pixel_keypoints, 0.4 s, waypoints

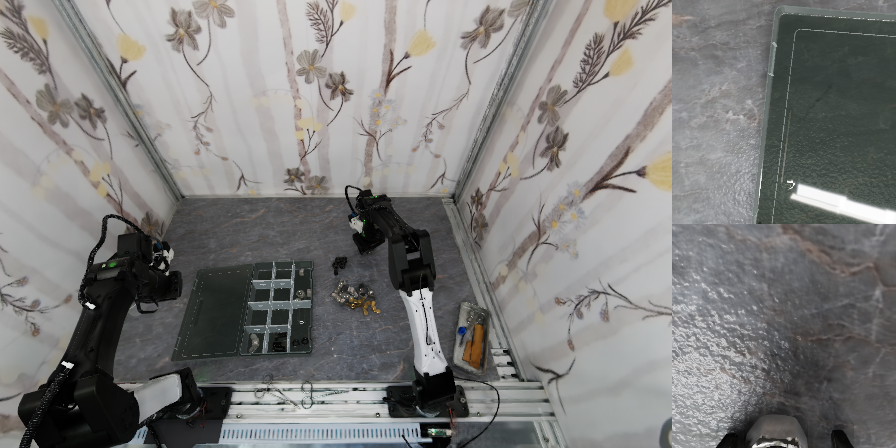R 112 91 1059, -2 60 80, 86 -40 32, 41. L -438 182 793, -5 36 93, 99 -13 10, 20. Camera 887, 0 -64 -77

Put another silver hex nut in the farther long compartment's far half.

R534508499522543498538530501 L315589500345599500334602501
